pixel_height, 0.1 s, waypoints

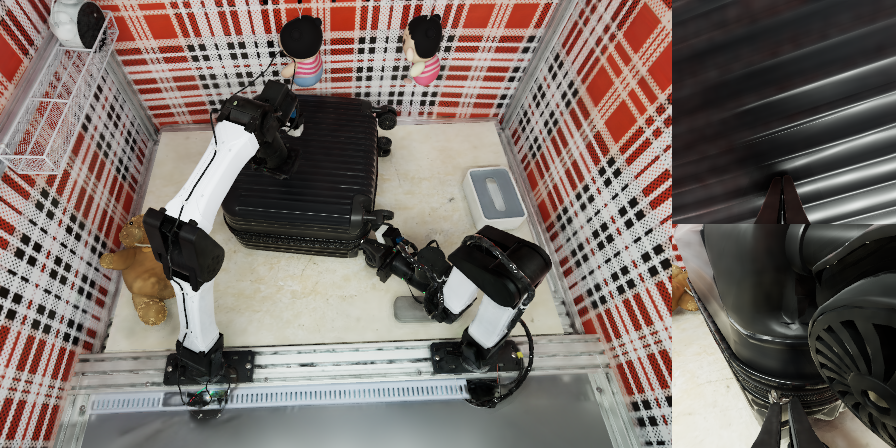R 70 830 428, -76 14 63, 64 0 77, 8. L -124 699 546, 11 96 26, 92 1 -40, 0. Camera 930, 0 86 50, 100 1 0

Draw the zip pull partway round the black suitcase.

R365243100500526502492 L283185205490500504500
